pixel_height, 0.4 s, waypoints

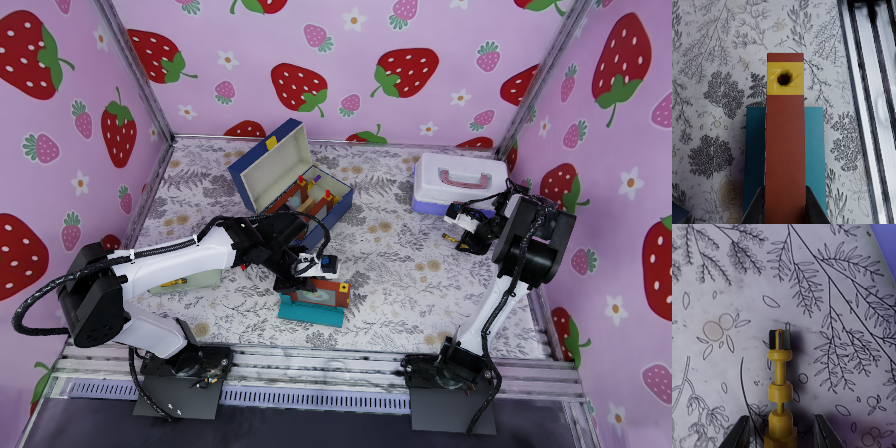R 373 894 536, -32 92 22, 56 0 83, 39. L -45 777 352, 55 83 -7, -15 2 -99, 20. Camera 911, 1 83 56, 100 -1 0

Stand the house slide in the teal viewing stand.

R463243017500500500499 L312288114499500501480
